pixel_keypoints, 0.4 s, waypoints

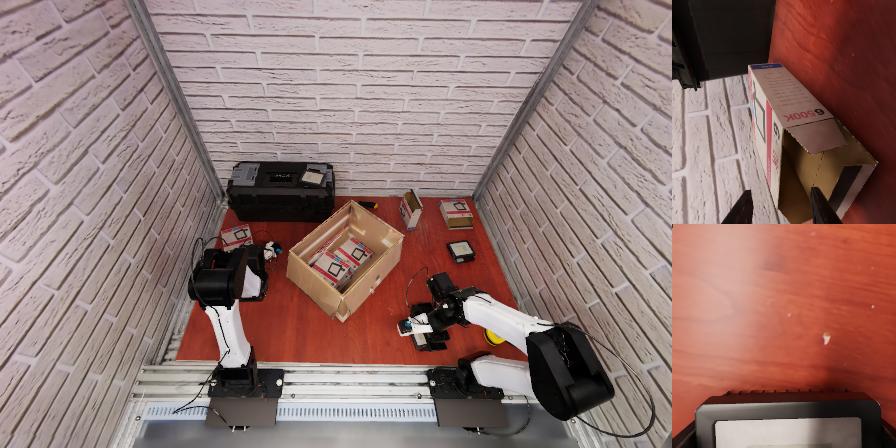R 258 343 851, -36 63 69, -20 -77 61, 90. L -338 100 997, -52 -39 76, 17 83 54, 36. Camera 893, 2 -63 -78

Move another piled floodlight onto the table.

R605640493583681502575648475 L418565500411547497407534503
